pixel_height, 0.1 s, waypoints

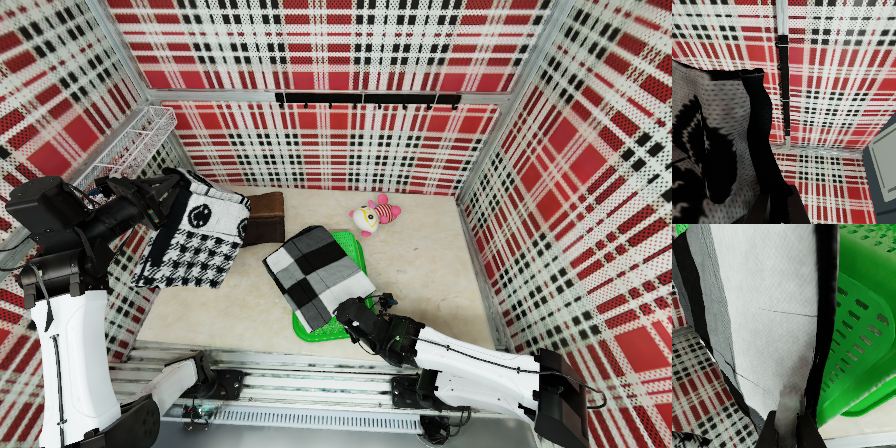R 17 719 270, -39 68 62, 32 73 -60, 9. L -332 367 399, 46 11 88, 4 -99 10, 9. Camera 862, 0 79 62, 100 0 0

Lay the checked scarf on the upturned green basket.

R347311133497500493491 L173182496500500499491
